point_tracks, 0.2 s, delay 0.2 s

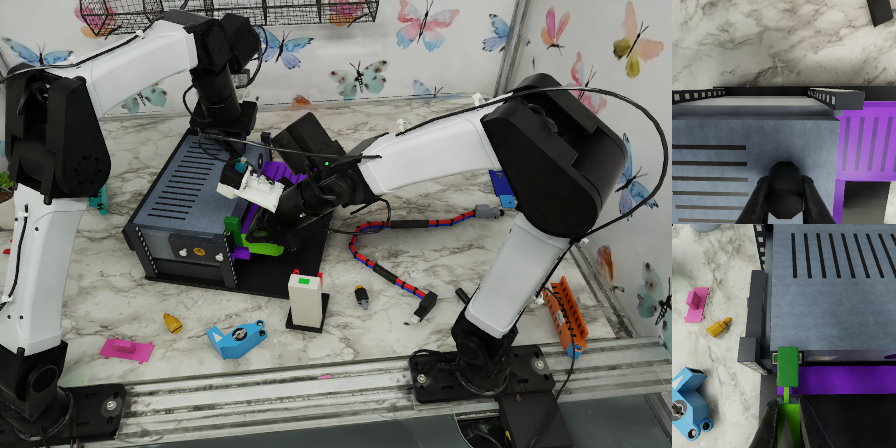R -129 14 765, -71 38 60, 18 -72 67, 17. L -185 -142 881, 2 48 88, 99 13 -9, 24. Camera 685, -1 -69 -72
0: (305.3, 202.3, 0.693)
1: (251.0, 241.5, 0.753)
2: (257.7, 224.4, 0.777)
10: (218.9, 99.3, 0.776)
11: (245.8, 147.5, 0.879)
12: (222.3, 144.7, 0.883)

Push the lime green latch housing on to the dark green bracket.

0: (296.8, 200.4, 0.692)
1: (243.2, 234.4, 0.756)
2: (246.9, 225.0, 0.770)
10: (218.9, 99.4, 0.776)
11: (240.6, 146.7, 0.880)
12: (230.0, 145.5, 0.882)
